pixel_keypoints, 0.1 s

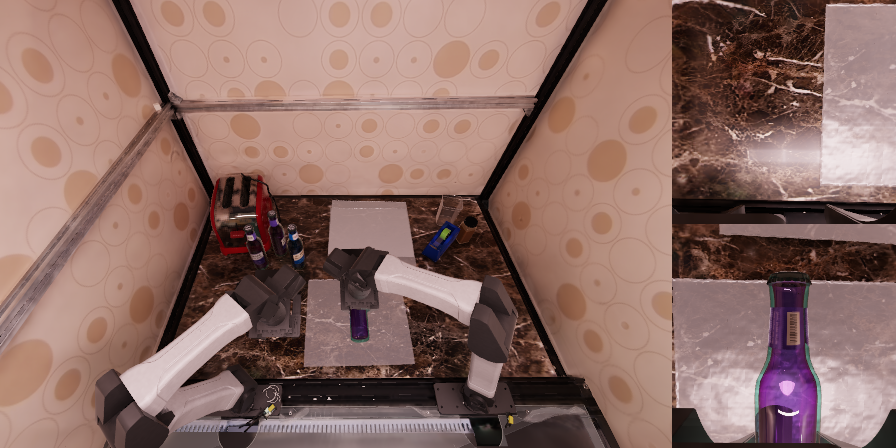R 61 244 799, 0 42 91, 100 -3 2, 45. L -147 289 729, -2 43 90, 100 -1 3, 70. Camera 876, 0 -64 -77

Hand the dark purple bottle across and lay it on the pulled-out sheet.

R525619506514631505530630504 L434661500463667500425668500
